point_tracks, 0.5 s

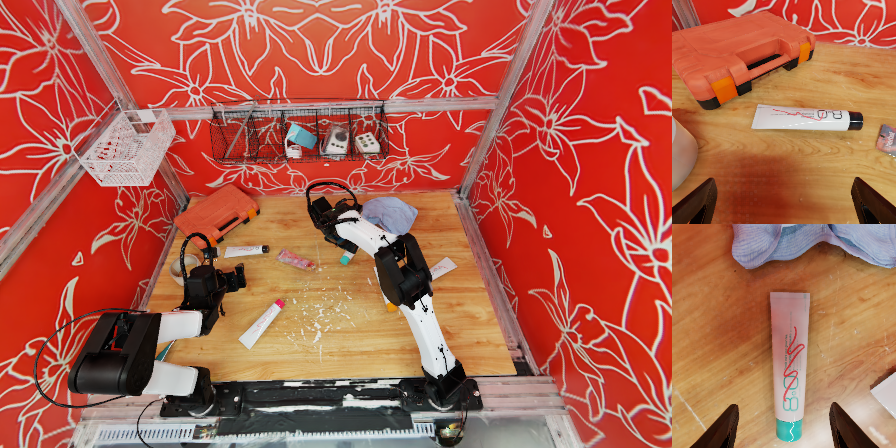R 41 59 998, 25 24 94, 86 38 -33, 66. L -346 142 942, -6 -38 92, 99 -13 1, 94. Camera 888, -3 -64 -77
0: (339.5, 234.0, 0.886)
1: (337.2, 236.6, 1.013)
2: (359.7, 246.8, 0.984)
10: (215.0, 291.2, 0.831)
11: (244.6, 266.4, 0.943)
12: (208.9, 271.2, 0.941)

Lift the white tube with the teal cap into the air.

0: (338.8, 244.8, 0.898)
1: (336.7, 246.5, 1.024)
2: (358.8, 256.9, 0.995)
